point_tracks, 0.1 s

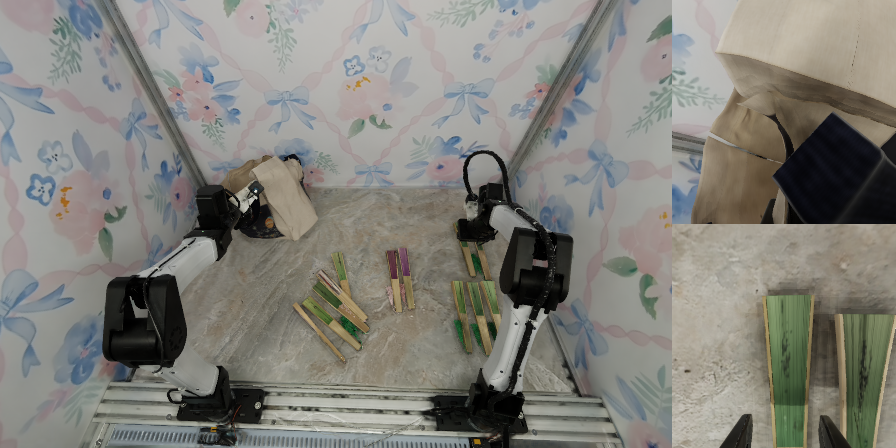R 431 40 986, 4 29 96, 100 2 -5, 38. L -288 -75 880, -2 -48 88, 63 67 39, 6. Camera 850, -3 -62 -78
0: (481.4, 226.0, 0.871)
1: (457.1, 236.0, 0.987)
2: (475.0, 236.4, 0.984)
10: (226.2, 217.3, 0.775)
11: (241.8, 201.7, 0.885)
12: (235.1, 195.4, 0.875)

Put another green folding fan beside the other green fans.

0: (479.9, 229.3, 0.880)
1: (455.8, 239.7, 0.995)
2: (473.2, 240.3, 0.993)
10: (226.2, 217.3, 0.775)
11: (241.1, 200.9, 0.884)
12: (235.9, 196.2, 0.876)
